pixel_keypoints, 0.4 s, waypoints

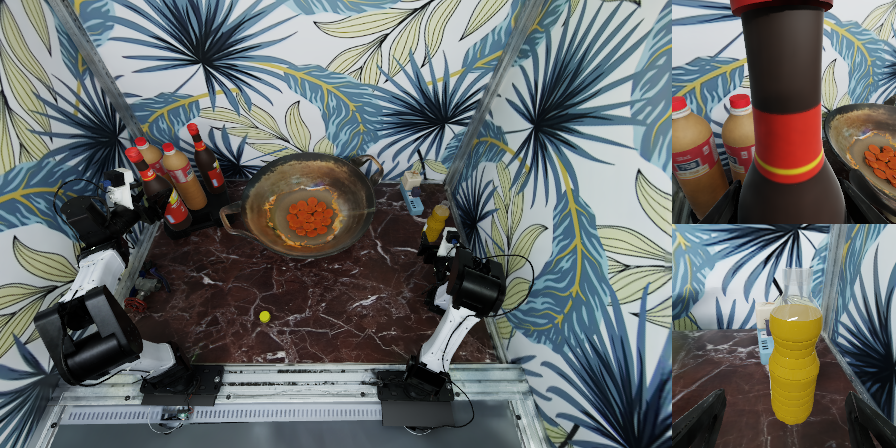R 331 41 970, 6 -78 63, 100 7 0, 86. L -476 -94 793, 38 -71 60, 93 31 -21, 66. Camera 902, 4 -59 -81

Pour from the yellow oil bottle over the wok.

R608565504588517506617521504 L284478535320433545305429528
